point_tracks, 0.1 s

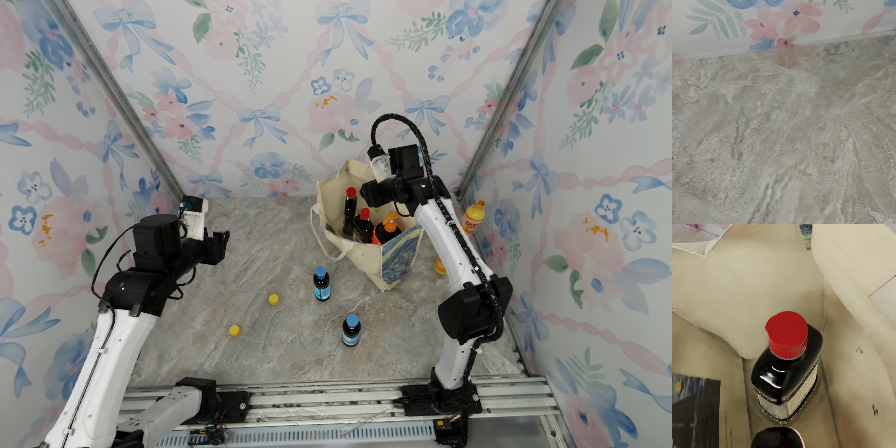R 105 -100 830, -35 -13 93, 88 -38 28, 58. L -294 23 706, 13 -35 93, 99 12 -9, 56. Camera 918, -1 -61 -80
0: (395.7, 189.8, 0.719)
1: (361.0, 193.6, 0.819)
2: (384.3, 184.2, 0.841)
10: (184.1, 256.4, 0.595)
11: (229.4, 235.6, 0.703)
12: (199.6, 231.8, 0.710)

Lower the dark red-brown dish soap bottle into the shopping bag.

done
